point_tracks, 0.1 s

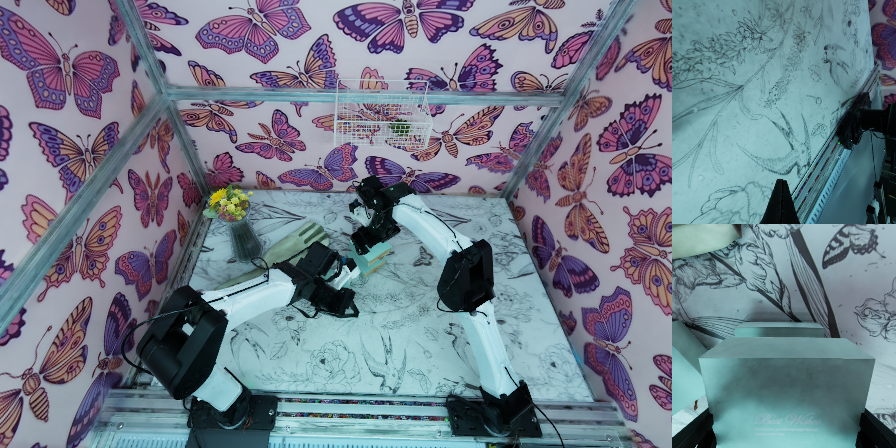R 106 62 937, -13 52 84, 80 -45 40, 92. L 50 229 790, 71 53 47, 61 -11 -79, 0. Camera 861, 1 -64 -77
0: (380.9, 223.7, 0.836)
1: (356.6, 253.3, 0.915)
2: (384.5, 235.9, 0.960)
10: (321.3, 293.7, 0.734)
11: (358.0, 313.9, 0.783)
12: (352.9, 312.9, 0.798)

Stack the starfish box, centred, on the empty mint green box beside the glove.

0: (376.3, 228.1, 0.849)
1: (354.0, 257.2, 0.928)
2: (381.1, 239.9, 0.971)
10: (321.3, 293.7, 0.734)
11: (358.0, 313.9, 0.782)
12: (352.9, 313.0, 0.798)
